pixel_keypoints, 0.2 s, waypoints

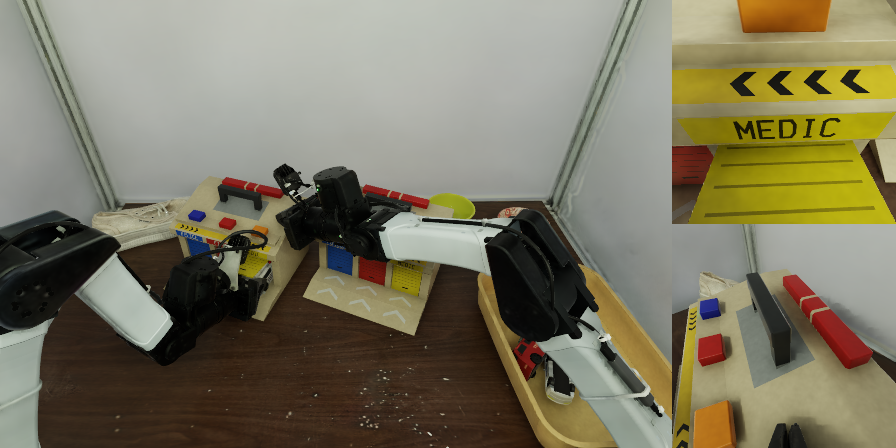R -105 -12 844, -71 -10 70, 65 -47 59, 0. L -166 110 850, 37 -24 90, 92 25 -31, 44. Camera 669, 0 -78 -63

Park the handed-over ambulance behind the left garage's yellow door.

R490508506446506508453498508 L378621502420587510411582494
